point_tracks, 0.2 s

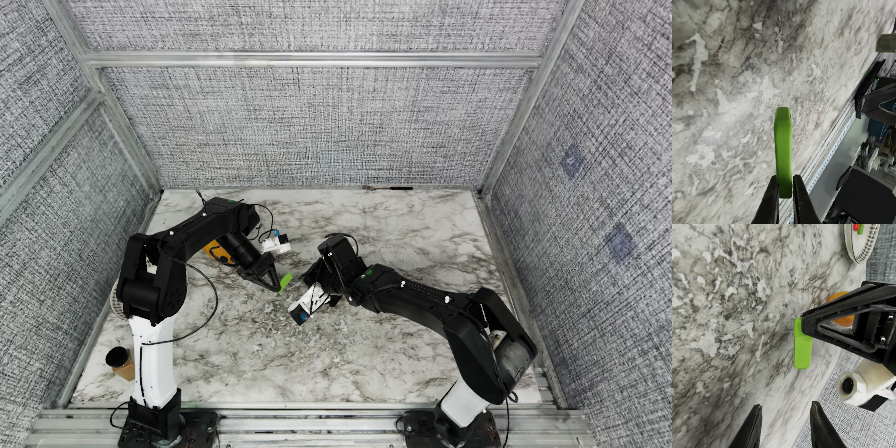R -70 145 863, -62 15 77, -57 -77 -30, 33. L -156 159 889, 58 76 31, 61 -15 -78, 7. Camera 893, 0 -64 -77
0: (337.7, 281.7, 0.770)
1: (313.8, 290.2, 0.871)
2: (301.2, 274.9, 0.855)
10: (243.5, 252.2, 0.853)
11: (277.2, 286.7, 0.879)
12: (272.1, 286.8, 0.900)

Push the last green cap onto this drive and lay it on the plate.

0: (354.1, 280.6, 0.773)
1: (329.1, 289.6, 0.874)
2: (316.4, 274.6, 0.858)
10: (230.3, 252.1, 0.837)
11: (261.4, 287.3, 0.880)
12: (257.2, 286.6, 0.894)
